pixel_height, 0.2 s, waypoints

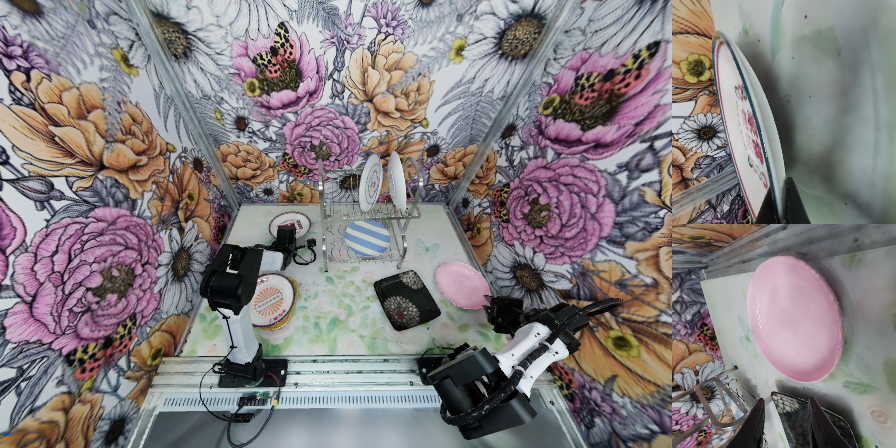R 487 664 237, 5 71 70, -7 70 -71, 31. L -204 756 549, -10 60 79, 6 80 -60, 6. Camera 796, 0 76 65, 100 0 0

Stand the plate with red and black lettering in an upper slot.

R488303132500500500501 L289231092512499500494
